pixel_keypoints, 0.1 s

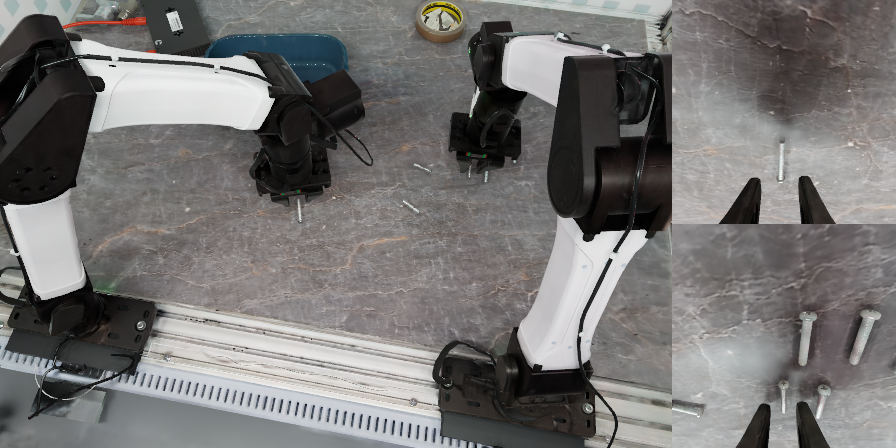R 221 -95 818, 2 43 90, 99 13 -9, 18. L -60 -41 773, 1 42 91, 99 -14 6, 29. Camera 728, -1 -42 -91

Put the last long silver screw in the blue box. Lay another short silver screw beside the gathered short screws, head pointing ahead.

R652340492619404495646413492 L454397498476458498446464498
